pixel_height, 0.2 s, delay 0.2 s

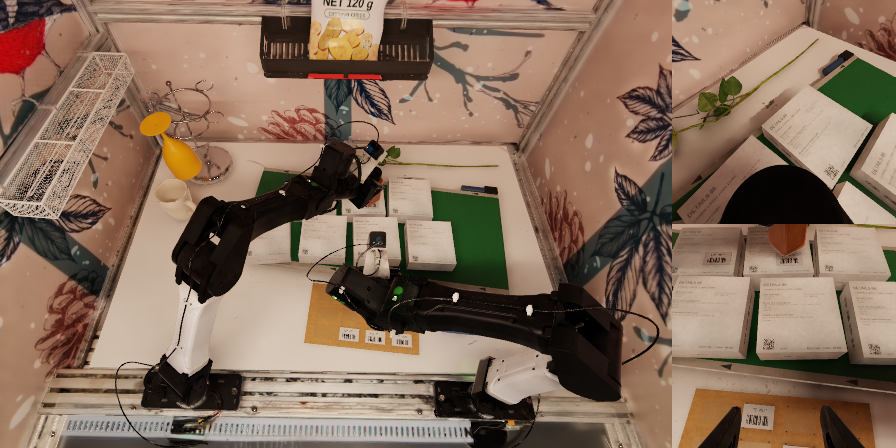R 85 747 359, 0 66 75, 100 1 -2, 54. L 101 732 596, 66 53 53, 63 -1 -78, 43. Camera 886, 1 84 54, 100 -1 0

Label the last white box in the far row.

R378299102499507498499 L374189132500500499458
